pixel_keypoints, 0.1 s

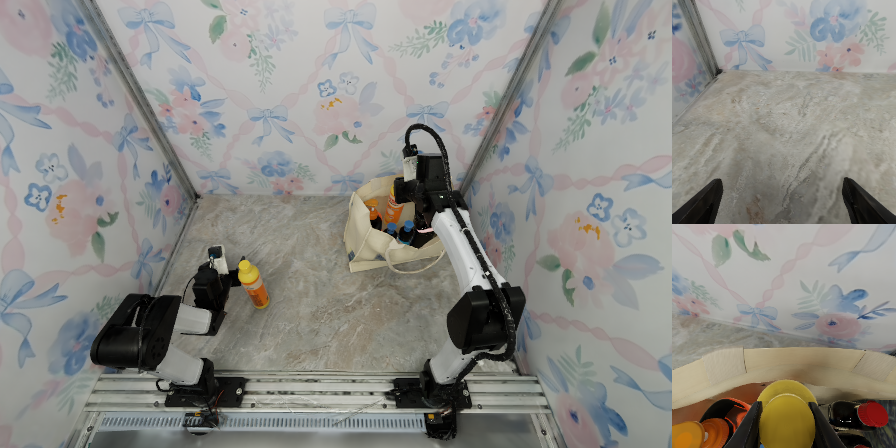R 197 -120 832, -14 -32 94, 98 -19 9, 31. L -355 122 924, -10 -56 82, 100 -6 8, 92. Camera 889, 1 -63 -78

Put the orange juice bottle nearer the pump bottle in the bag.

R580459540559451538565450536 L384595500
